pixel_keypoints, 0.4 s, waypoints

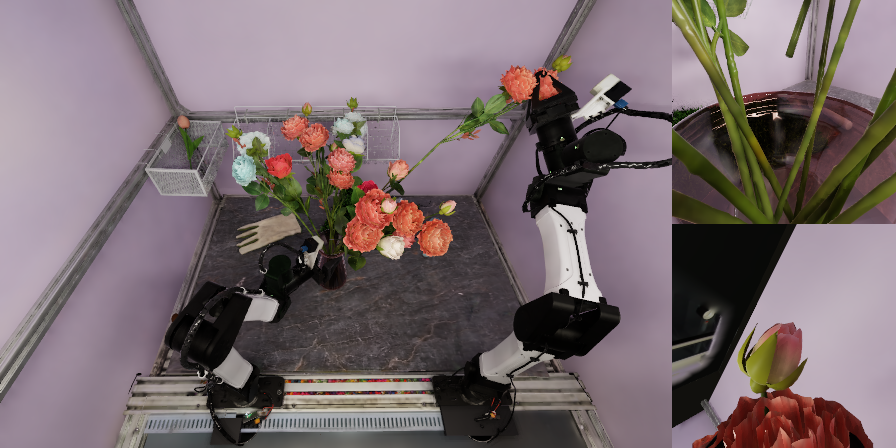R 411 -286 558, -26 -96 7, 47 -6 88, 50. L -16 86 843, 75 -48 46, 66 57 -48, 66. Camera 880, 0 -63 -78

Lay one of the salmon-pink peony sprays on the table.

R724379552702300609697323588 L463575500503554502487530497
